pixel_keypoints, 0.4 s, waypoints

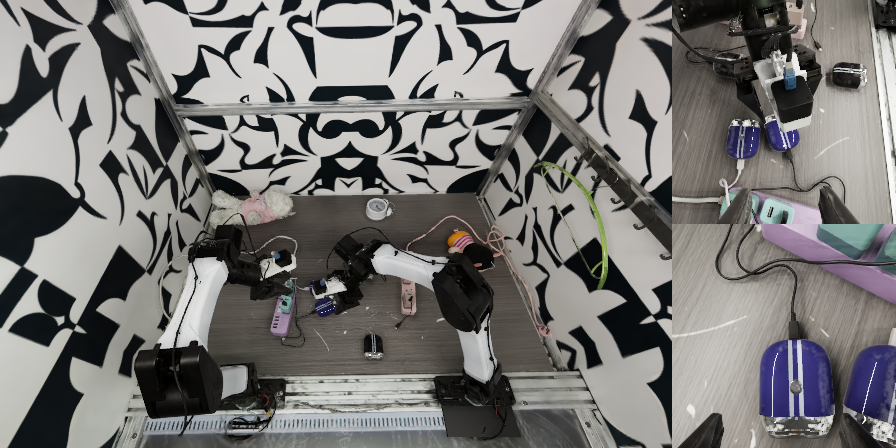R -7 238 883, -50 71 49, -41 -70 59, 69. L -130 158 757, 75 33 58, 14 77 -62, 39. Camera 901, 0 -62 -78

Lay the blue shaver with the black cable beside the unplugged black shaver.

R516575503500628501489595493 L410573500452601503451576497
